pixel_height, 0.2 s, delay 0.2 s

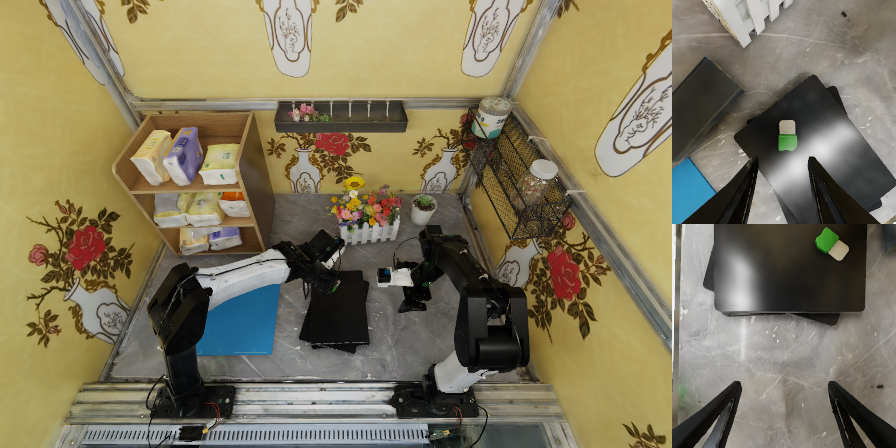R 174 791 393, -42 91 -3, -4 1 100, 89. L -34 787 444, 27 91 33, 80 -2 -59, 51. Camera 882, -1 77 64, 100 1 0

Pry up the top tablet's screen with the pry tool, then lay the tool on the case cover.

R399294092500500501500 L329282074499500504501
